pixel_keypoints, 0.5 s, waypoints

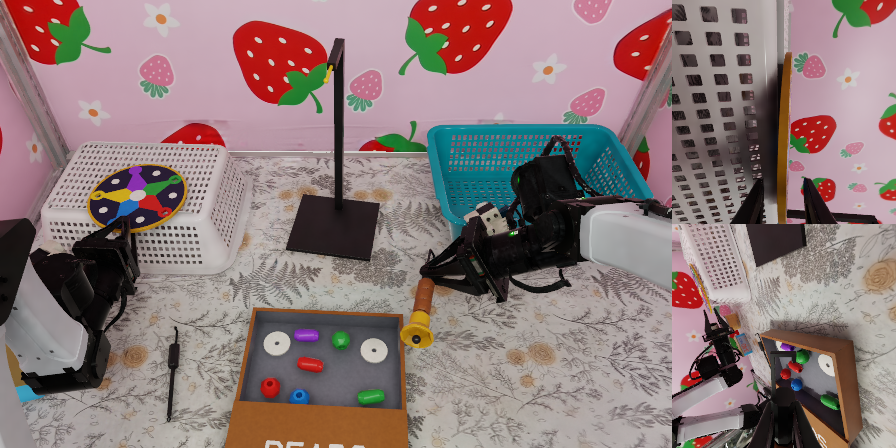R 134 67 730, -79 27 55, 53 76 38, 14. L -329 10 825, 5 -69 72, 0 -72 -69, 29. Camera 714, 0 -69 -73

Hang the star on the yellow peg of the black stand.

R681541500592565504599581497 L266590510290487511298517507
